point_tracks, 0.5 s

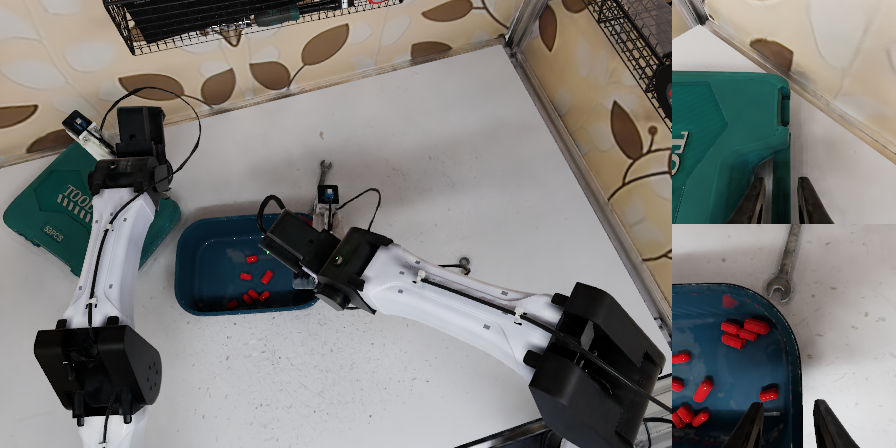R -22 58 734, -13 -2 99, 99 0 13, 36. L -387 -103 806, -64 -15 75, 54 -78 31, 26. Camera 768, 0 -37 -93
0: (331.1, 268.5, 0.615)
1: (305.1, 260.2, 0.731)
2: (339.7, 259.9, 0.738)
10: (138.3, 170.1, 0.715)
11: (126.0, 156.2, 0.813)
12: (107.9, 175.7, 0.798)

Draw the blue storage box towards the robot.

0: (331.0, 268.5, 0.615)
1: (305.1, 260.3, 0.731)
2: (339.5, 259.9, 0.738)
10: (141.4, 172.7, 0.727)
11: (129.0, 159.3, 0.824)
12: (111.3, 178.2, 0.810)
